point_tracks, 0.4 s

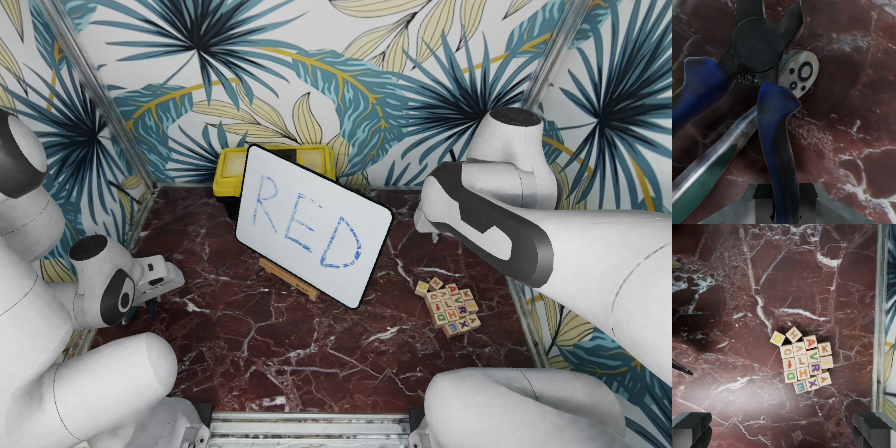R 252 26 713, 0 63 77, 100 -1 1, 78. L -484 201 919, 0 56 83, 89 -38 25, 12. Camera 882, 2 -62 -79
0: (478.7, 195.7, 0.620)
1: (436.0, 237.0, 0.712)
2: (483.8, 236.3, 0.714)
10: (129.0, 281.5, 0.819)
11: (157.6, 298.1, 0.923)
12: (145.2, 303.4, 0.915)

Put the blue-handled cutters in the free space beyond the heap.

10: (125.9, 267.0, 0.765)
11: (151.4, 289.2, 0.865)
12: (142.9, 292.6, 0.859)
